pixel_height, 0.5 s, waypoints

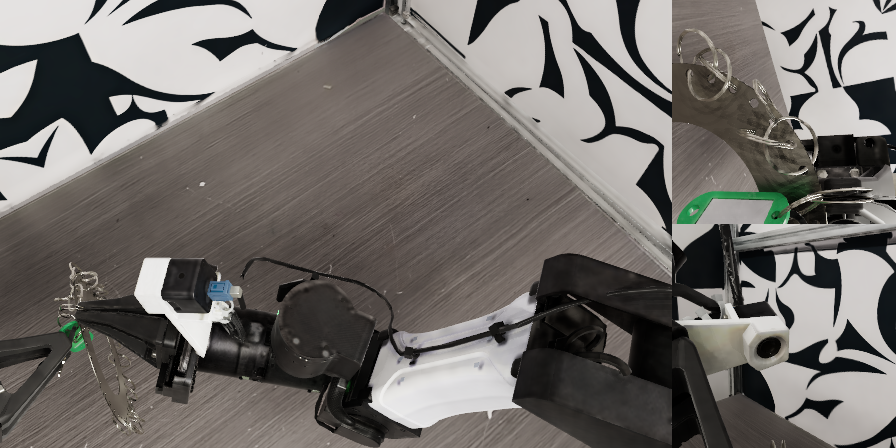R -197 512 215, -97 -23 12, 12 0 99, 3. L -232 526 188, 69 27 67, 39 -92 -3, 17. Camera 753, 0 86 50, 100 0 0

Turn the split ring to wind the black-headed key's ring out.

R098315236499501498497 L049352229501500500493
